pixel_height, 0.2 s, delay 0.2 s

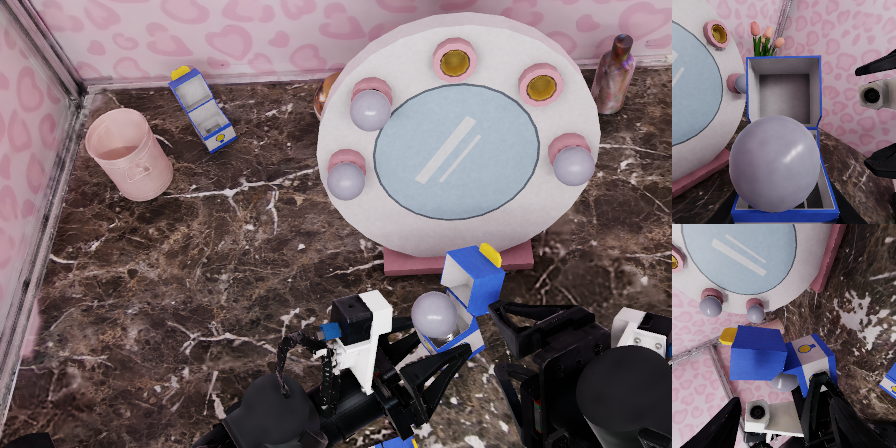R 70 611 203, -52 50 69, 7 83 -55, 66. L 18 671 230, 85 -1 53, 49 -34 -80, 46. Camera 856, -12 87 47, 99 13 0

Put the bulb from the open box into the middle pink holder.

R505370221493492480501 L447337178492499514498
